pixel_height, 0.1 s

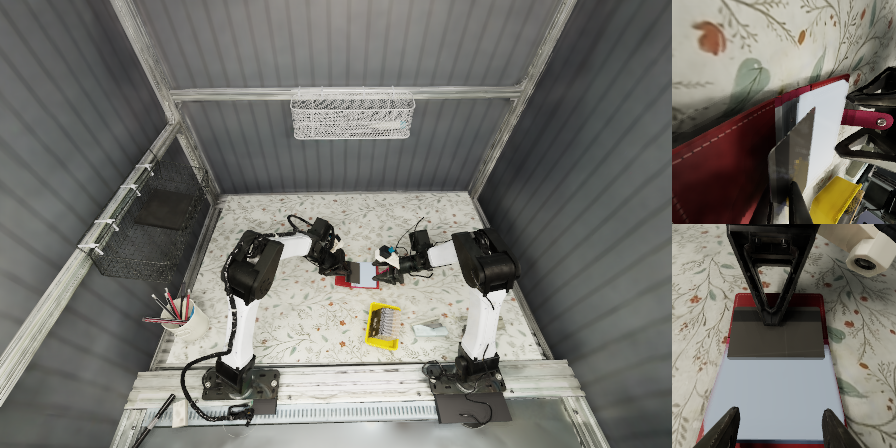R 131 851 492, -88 47 6, 7 0 100, 52. L 30 848 487, 69 72 -8, 72 -69 -4, 11. Camera 876, -1 77 64, 100 1 0

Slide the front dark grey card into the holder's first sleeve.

R376274011498501495501 L347272027500499510505
